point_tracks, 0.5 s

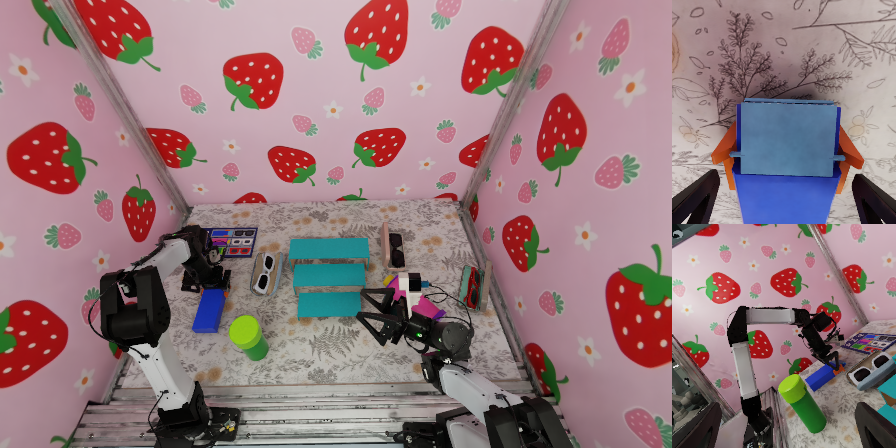R 65 181 664, -92 -38 4, 16 -28 95, 96. L -399 210 957, 2 65 76, 100 -3 0, 96. Camera 900, -2 -65 -76
0: (414.8, 325.6, 0.659)
1: (363.1, 319.6, 0.609)
2: (366.6, 291.5, 0.719)
10: (199.0, 269.3, 0.865)
11: (230.7, 288.3, 0.957)
12: (195.0, 289.5, 0.957)

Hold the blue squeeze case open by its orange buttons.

10: (201.4, 272.3, 0.880)
11: (232.6, 290.5, 0.972)
12: (197.3, 291.8, 0.972)
